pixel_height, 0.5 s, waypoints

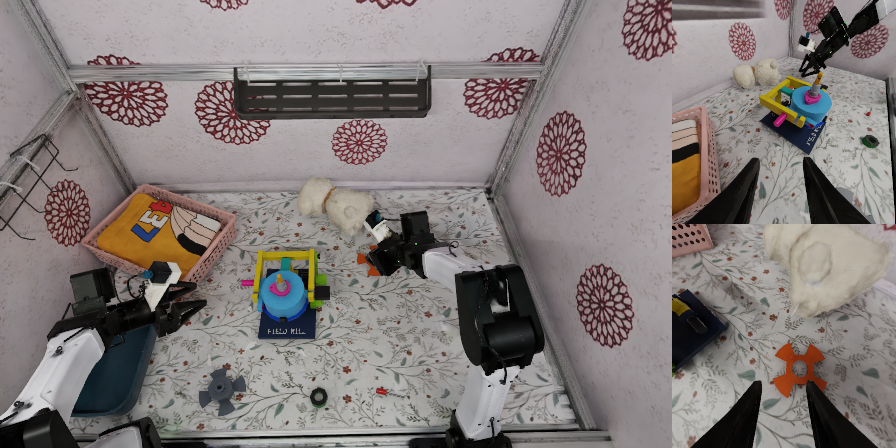R 102 812 587, -46 71 53, 75 -1 66, 44. L -299 715 408, 75 37 55, 59 -1 -81, 45. Camera 900, 0 76 65, 100 0 0

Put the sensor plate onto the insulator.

R378255065502505501499 L195296186500500500501
